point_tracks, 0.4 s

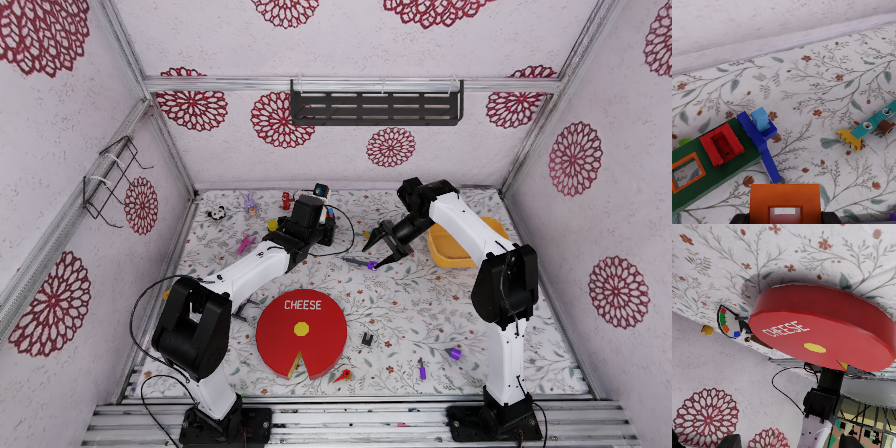R 94 84 851, -71 61 36, 55 79 -26, 46. L -32 -7 909, 28 -26 93, 94 25 -21, 31. Camera 885, 0 -64 -77
0: (409.5, 228.4, 0.807)
1: (365.4, 246.1, 0.860)
2: (380.3, 267.3, 0.842)
10: (308.9, 233.8, 0.798)
11: (333.2, 223.6, 0.904)
12: (315.7, 219.0, 0.915)

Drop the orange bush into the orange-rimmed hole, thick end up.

0: (409.5, 228.4, 0.807)
1: (365.3, 246.0, 0.860)
2: (380.4, 267.4, 0.842)
10: (305.7, 209.6, 0.864)
11: (310.1, 207.3, 0.985)
12: (296.6, 209.6, 0.980)
